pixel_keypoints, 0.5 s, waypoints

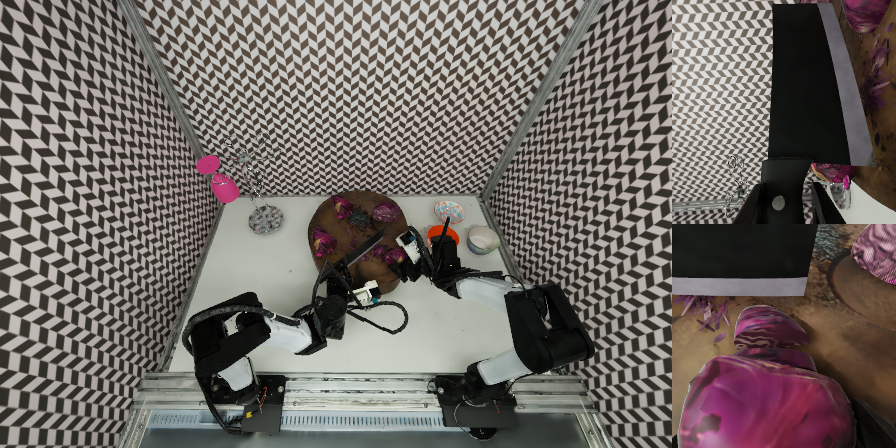R 209 115 906, -55 -9 83, 72 -55 42, 82. L 18 124 799, 14 -74 65, -3 66 75, 31. Camera 882, -2 -62 -78

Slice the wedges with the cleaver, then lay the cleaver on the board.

R594566494555567497572542493 L498616495500560481500555510
